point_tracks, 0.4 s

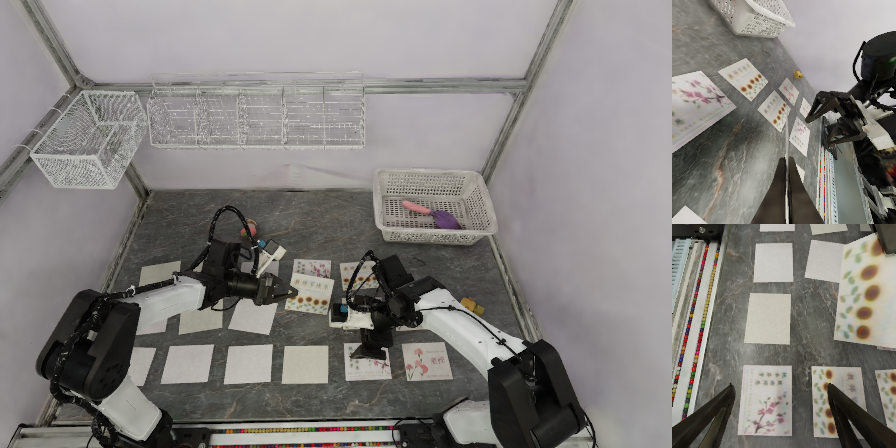R 41 256 810, -59 55 59, -6 -76 64, 91. L -107 164 850, 92 21 34, 33 4 -94, 2. Camera 883, 1 -63 -78
0: (389.4, 314.9, 0.739)
1: (356.2, 359.7, 0.775)
2: (351.8, 313.0, 0.846)
10: (241.6, 284.6, 0.809)
11: (292.7, 293.2, 0.839)
12: (290.7, 291.1, 0.860)

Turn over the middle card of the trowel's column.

0: (375.9, 333.9, 0.722)
1: (342.2, 377.1, 0.762)
2: (341.5, 327.6, 0.833)
10: (244.6, 291.9, 0.849)
11: (292.4, 301.7, 0.884)
12: (289.4, 305.0, 0.897)
